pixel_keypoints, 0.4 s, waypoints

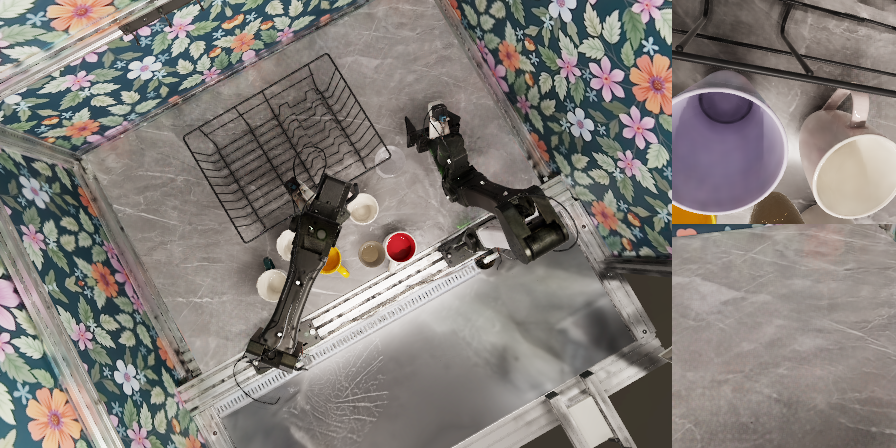R 239 -291 1147, -28 -85 44, 95 -30 3, 96. L -20 -22 1007, 5 -15 99, 72 -67 -14, 43. Camera 1216, 0 -5 -100

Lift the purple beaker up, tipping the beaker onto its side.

L492499501503482504487507500
